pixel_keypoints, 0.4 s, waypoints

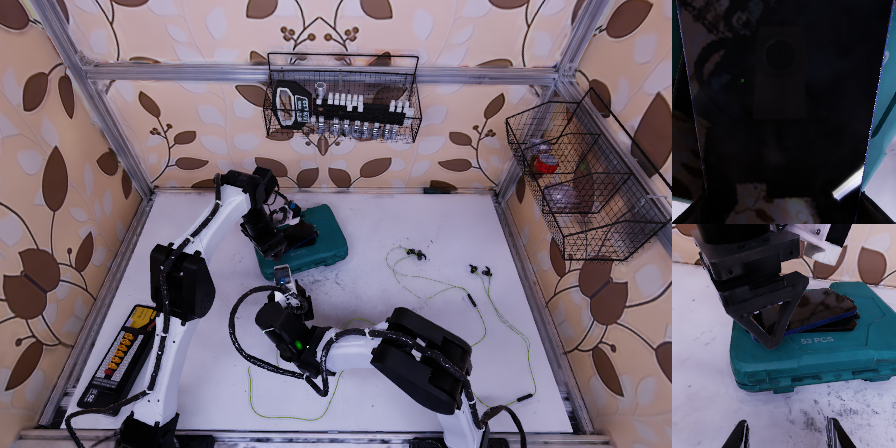R -116 149 887, -18 -53 83, 98 -16 11, 37. L -176 65 994, 12 61 78, 64 56 -53, 71. Camera 890, 0 -64 -77

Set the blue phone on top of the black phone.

R455650500440597500461590500 L422493505440541520429524496
